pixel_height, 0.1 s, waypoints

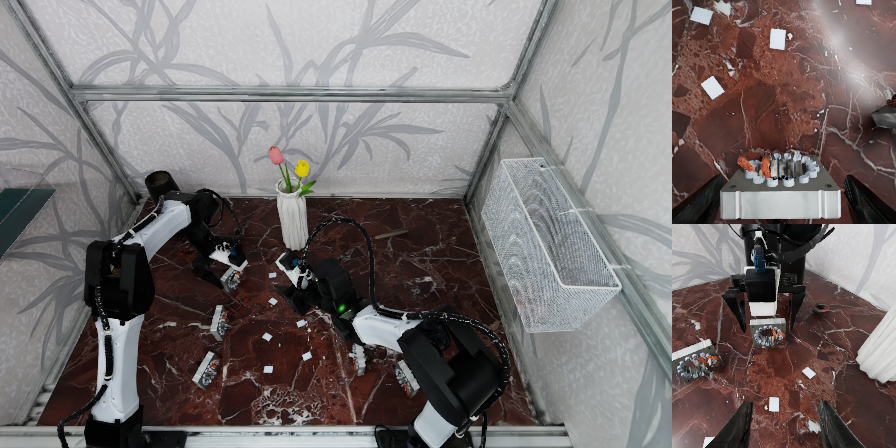R -118 729 433, -76 37 53, 57 -3 82, 49. L -286 811 508, 38 90 -21, -48 -1 -88, 87. Camera 867, 1 76 64, 100 -1 0

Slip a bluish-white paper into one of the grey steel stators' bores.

R282297108491498489501 L230272057501499500501
